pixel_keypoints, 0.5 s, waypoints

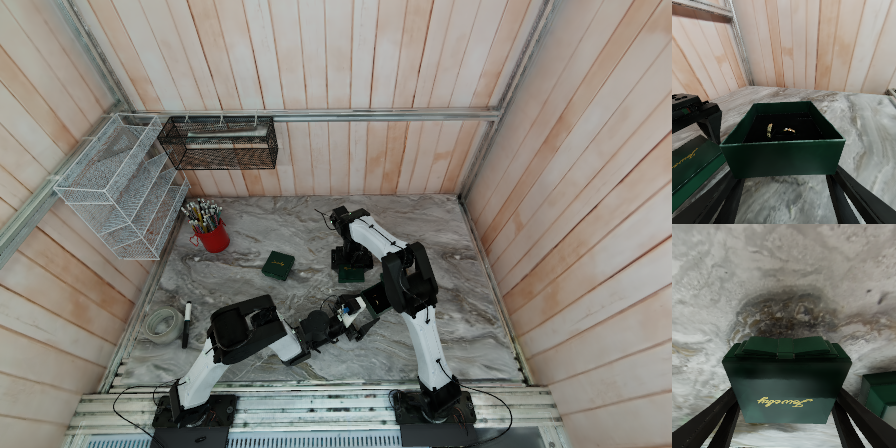R 50 151 999, 0 65 76, 100 -1 2, 84. L 93 246 885, 86 -34 38, 50 73 -47, 79. Camera 913, -1 -63 -78

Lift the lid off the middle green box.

R516544523498576520532574520 L496654500540645502524606498
